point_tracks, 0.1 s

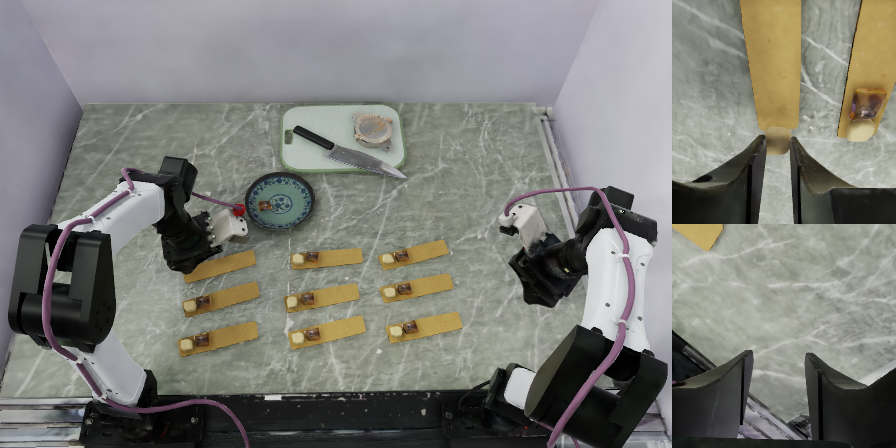R 345 112 910, -32 27 91, 65 -63 42, 40. L -284 78 1011, 18 48 86, 29 81 -51, 20. Camera 955, 3 -52 -85
0: (585.9, 275.7, 0.801)
1: (525.4, 299.9, 0.897)
2: (542.3, 276.4, 0.922)
10: (160.5, 235.8, 0.908)
11: (191.0, 272.9, 1.001)
12: (188.0, 255.5, 1.021)

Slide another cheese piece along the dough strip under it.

0: (586.0, 275.7, 0.801)
1: (525.5, 299.9, 0.897)
2: (542.3, 276.4, 0.922)
10: (159.9, 237.2, 0.910)
11: (192.0, 272.7, 1.005)
12: (189.1, 256.0, 1.024)
